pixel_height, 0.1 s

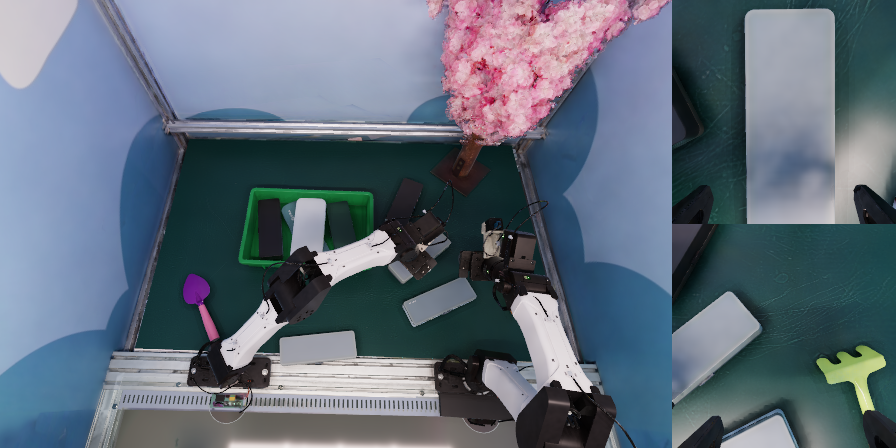R 369 871 354, 1 82 57, 100 0 -2, 91. L 212 934 393, 32 91 27, 63 1 -78, 91. Camera 989, 0 89 46, 100 0 0

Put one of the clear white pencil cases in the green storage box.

R479259118500500500501 L414256054500501500501
